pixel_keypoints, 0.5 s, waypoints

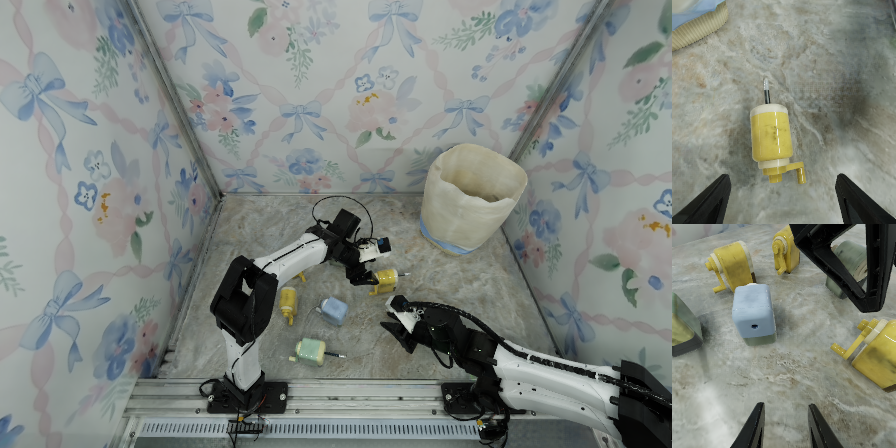R 143 264 790, -69 -5 72, 58 -63 51, 29. L 110 137 854, 70 46 55, 3 75 -66, 74. Camera 882, 0 -63 -78

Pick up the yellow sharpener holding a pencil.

R592664499546656496556631501 L512541500541582509536545500
